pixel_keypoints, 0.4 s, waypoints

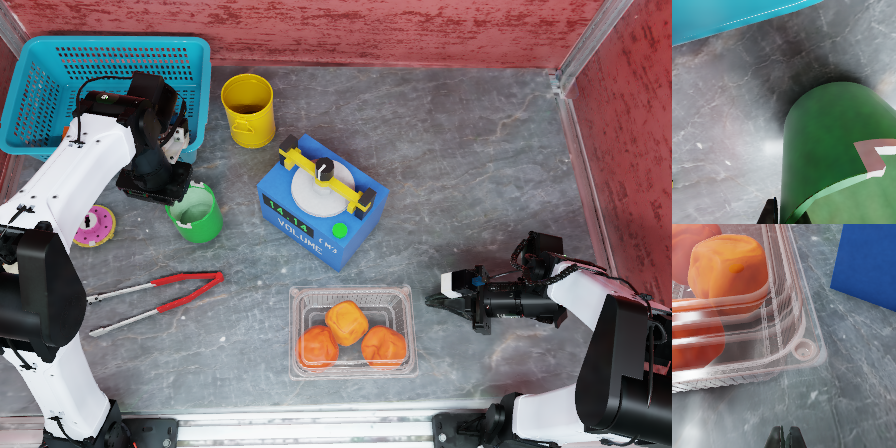R 166 131 823, -89 9 45, 10 -92 38, 0. L -287 -43 832, -7 37 93, 98 21 -1, 5. Camera 851, 6 -39 -92

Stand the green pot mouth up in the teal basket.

L316412504347466504323458504
